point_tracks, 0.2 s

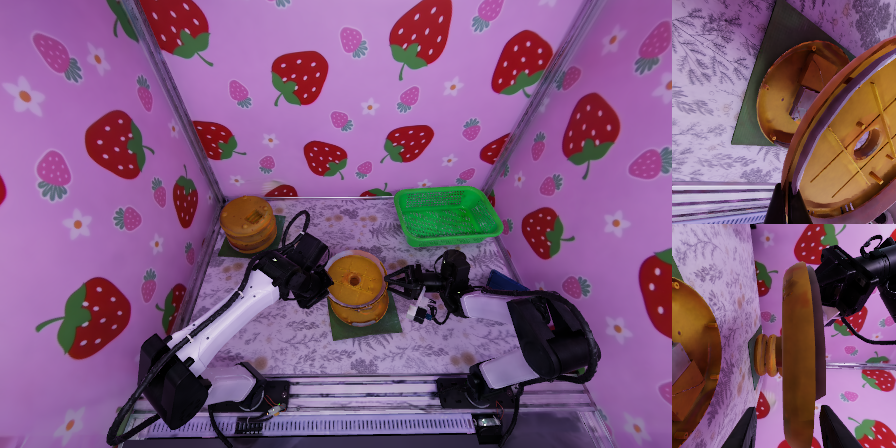R 152 169 785, -100 2 9, -8 -66 -75, 42. L -30 191 750, 38 42 82, 77 -64 -3, 2. Camera 874, 0 -64 -77
0: (431.2, 282.3, 0.774)
1: (387.9, 287.6, 0.808)
2: (389.3, 277.1, 0.761)
10: (304.5, 282.3, 0.652)
11: (328.4, 290.6, 0.750)
12: (322.2, 295.7, 0.751)

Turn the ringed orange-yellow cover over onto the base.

0: (426.7, 279.7, 0.776)
1: (383.5, 284.4, 0.810)
2: (384.9, 273.7, 0.763)
10: (304.7, 281.7, 0.651)
11: (328.2, 290.4, 0.749)
12: (322.6, 294.9, 0.750)
